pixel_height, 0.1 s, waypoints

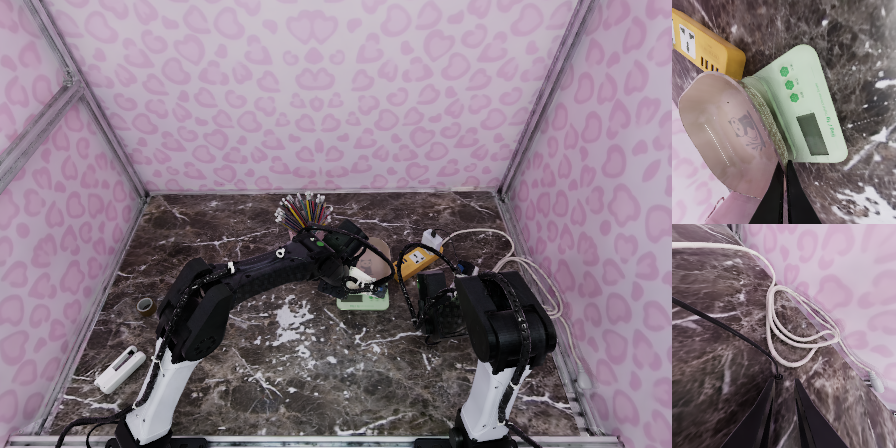R 332 857 464, 76 47 45, 64 -44 -63, 21. L 13 820 504, 25 91 32, -38 40 -84, 5. Camera 886, -1 76 64, 100 2 0

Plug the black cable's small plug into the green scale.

R476302021497498500499 L347282066500500500495
